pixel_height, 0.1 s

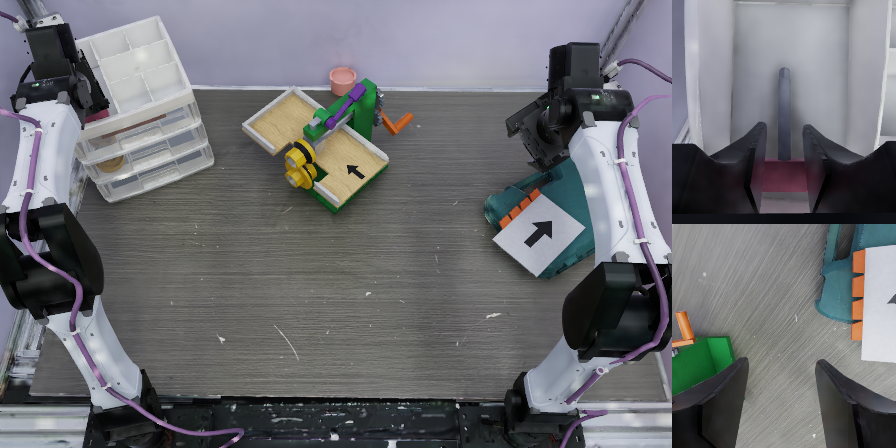R 320 743 569, 19 82 53, 56 35 -75, 50. L -443 757 669, -36 62 69, 89 0 46, 27. Camera 980, 0 87 49, 100 0 0

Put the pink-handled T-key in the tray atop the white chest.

R527145237 L080097242500500500501
